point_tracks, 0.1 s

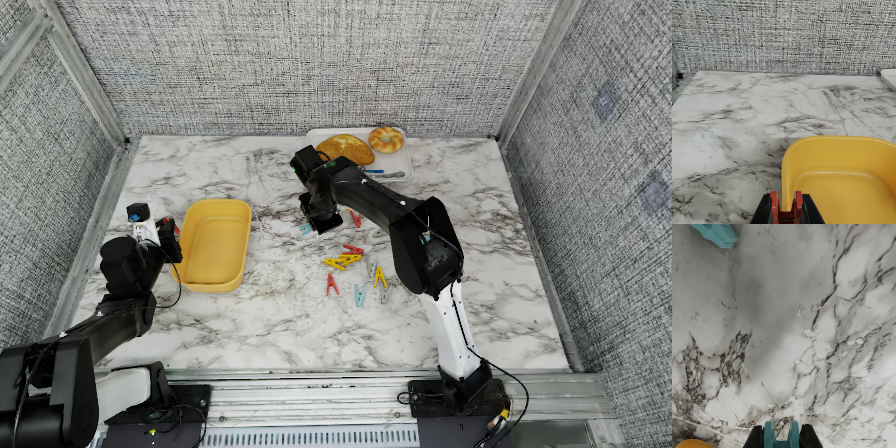R -50 -2 988, -18 36 91, 49 84 -24, 15. L -374 1 888, 2 -67 74, 100 -1 -4, 15. Camera 886, 2 -56 -83
0: (323.3, 203.1, 0.878)
1: (312.4, 217.2, 0.992)
2: (319.3, 229.2, 0.984)
10: (146.9, 264.8, 0.799)
11: (174.9, 224.2, 0.888)
12: (159.3, 224.4, 0.889)

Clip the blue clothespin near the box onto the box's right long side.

0: (306.1, 201.3, 0.815)
1: (297.9, 202.9, 0.933)
2: (304.0, 209.1, 0.935)
10: (146.9, 264.8, 0.799)
11: (171.5, 224.3, 0.888)
12: (162.6, 224.4, 0.889)
